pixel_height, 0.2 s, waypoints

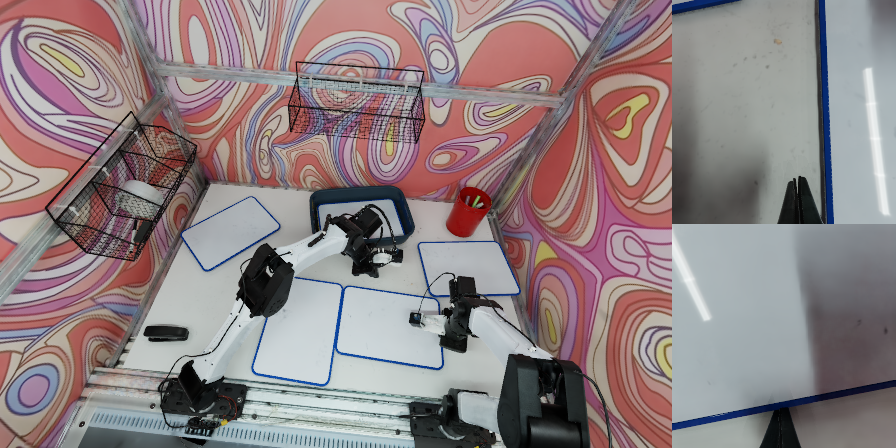R 335 867 293, 7 99 10, 29 -11 95, 0. L 142 832 472, 49 87 -8, -15 -1 -99, 0. Camera 881, 2 78 63, 100 -3 0

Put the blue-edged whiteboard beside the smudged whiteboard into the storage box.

R432340008495493507500 L377277029499502497500
